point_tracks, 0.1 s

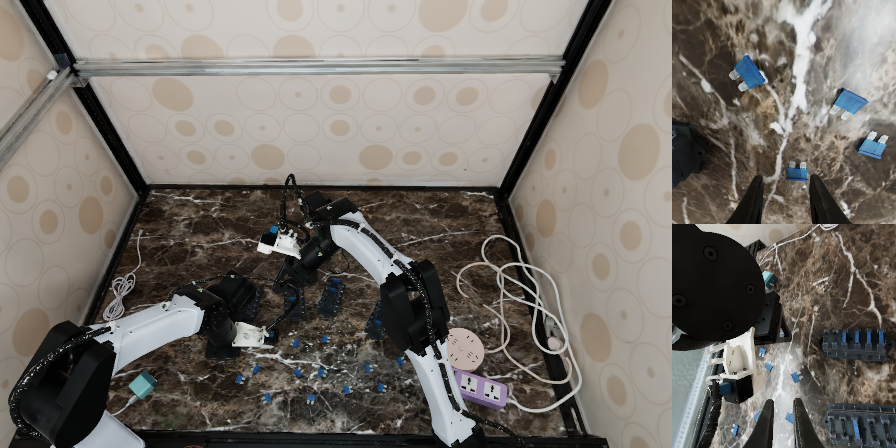R -127 137 870, -72 66 22, -8 -39 92, 15. L -238 285 913, 2 56 83, -2 83 -56, 33. Camera 929, -1 -62 -79
0: (317.3, 251.2, 0.844)
1: (278.3, 290.3, 0.854)
2: (279.2, 281.9, 0.886)
10: (219.9, 329.3, 0.813)
11: (231.5, 358.3, 0.898)
12: (235.3, 335.5, 0.927)

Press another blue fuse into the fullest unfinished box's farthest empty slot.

0: (317.3, 251.1, 0.844)
1: (278.2, 290.4, 0.853)
2: (279.2, 281.7, 0.886)
10: (219.5, 329.8, 0.816)
11: (230.8, 359.4, 0.899)
12: (235.0, 336.3, 0.930)
